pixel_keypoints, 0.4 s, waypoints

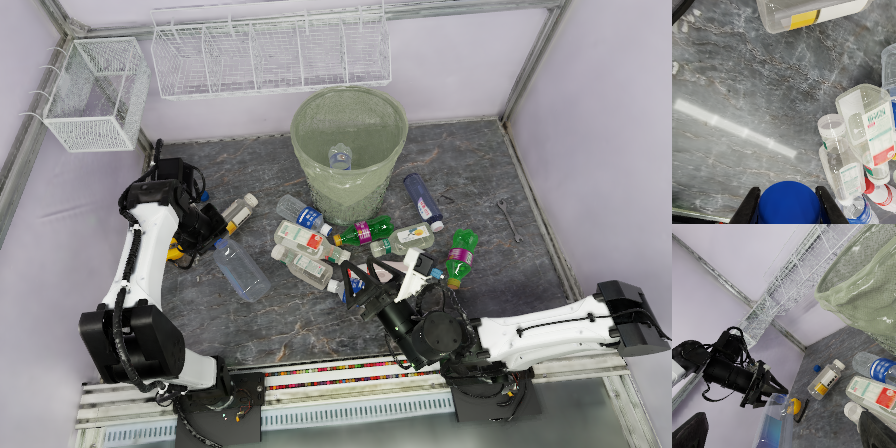R 43 73 681, -56 -76 35, 53 0 85, 92. L -262 38 862, 20 33 92, 74 -67 8, 30. Camera 940, -2 -49 -87

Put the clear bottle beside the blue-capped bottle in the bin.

R568653502511573497541563504 L395498407434502414429515420
